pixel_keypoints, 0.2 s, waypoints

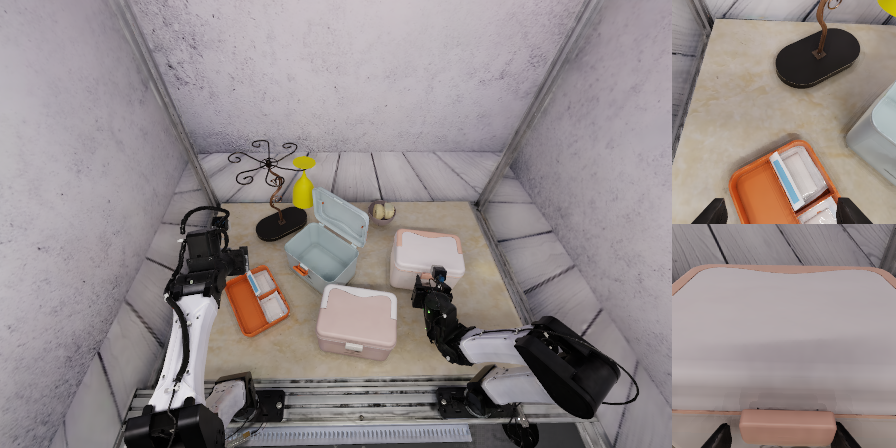R 285 174 880, 12 -56 82, 99 9 -8, 57. L -285 85 786, -7 -15 99, 100 -6 6, 59. Camera 900, 1 -65 -76

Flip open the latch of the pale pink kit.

R600636485580590496609594489 L383565500415544501382547500
